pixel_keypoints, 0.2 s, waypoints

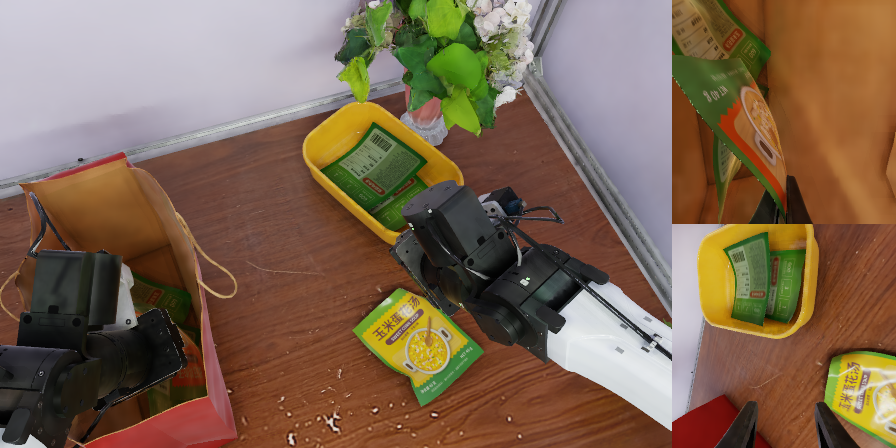R 100 34 679, -21 -12 97, 62 75 23, 43. L -189 144 618, 18 13 98, 88 -46 -10, 6. Camera 774, -1 -46 -89

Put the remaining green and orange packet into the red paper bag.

R618550565583512569620564548 L273720511341702508327714506
